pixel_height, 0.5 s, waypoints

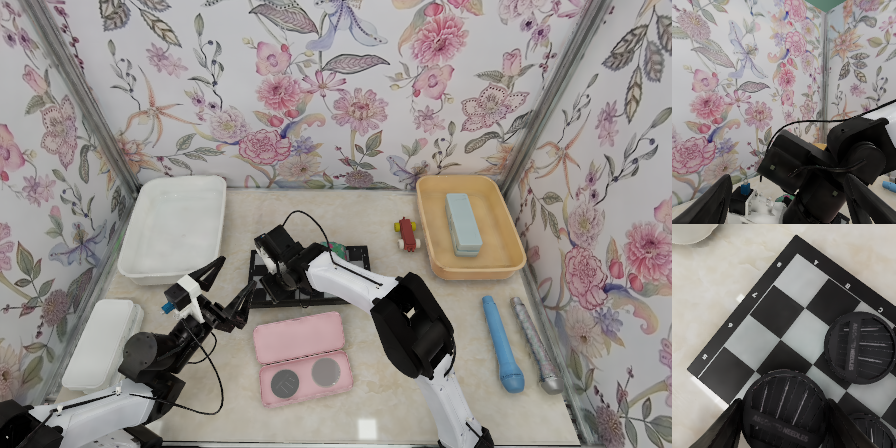R -124 830 508, -33 87 38, 76 0 66, 60. L -178 620 395, 57 -37 73, 78 -1 -62, 82. Camera 898, 1 77 64, 100 -1 0

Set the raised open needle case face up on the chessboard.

R281286048499501499487 L235275277500500500499
